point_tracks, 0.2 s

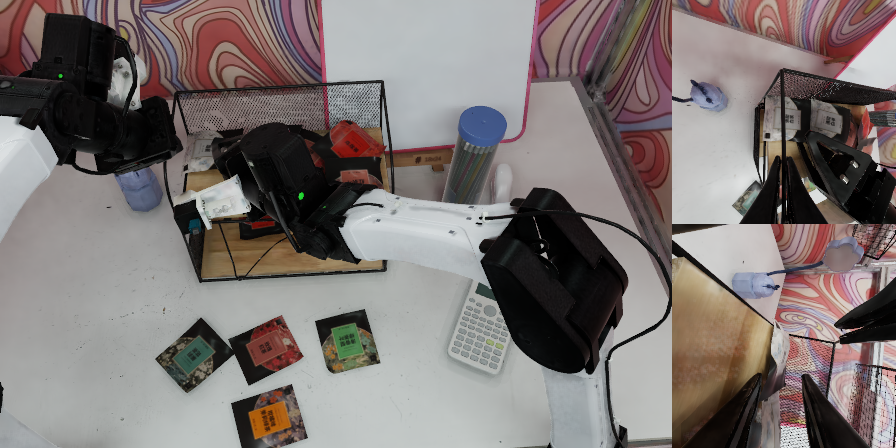R -151 -89 790, -61 -39 69, -22 -75 -62, 41. L -214 -101 740, 29 1 96, 93 -26 -28, 4. Camera 790, -1 -57 -82
0: (273.2, 190.4, 0.707)
1: (234.3, 177.5, 0.809)
2: (219.2, 141.1, 0.771)
10: (108.7, 130.3, 0.625)
11: (178.6, 142.8, 0.737)
12: (163.2, 148.2, 0.743)

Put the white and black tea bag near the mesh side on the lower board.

0: (270.4, 187.6, 0.712)
1: (234.2, 176.0, 0.816)
2: (218.6, 139.0, 0.778)
10: (109.2, 132.7, 0.625)
11: (177.8, 148.2, 0.737)
12: (164.6, 152.8, 0.743)
